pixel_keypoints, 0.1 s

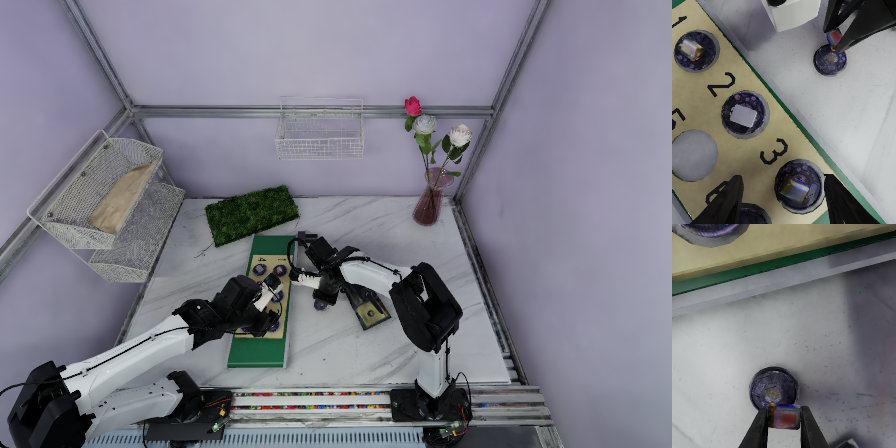R -43 218 916, -27 53 80, 25 -76 60, 22. L -188 243 828, 35 19 92, 77 50 -40, 57. Camera 897, 0 -63 -77

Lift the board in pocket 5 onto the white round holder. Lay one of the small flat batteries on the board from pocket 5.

R496589508484619508487605503 L405636500443645498423617502
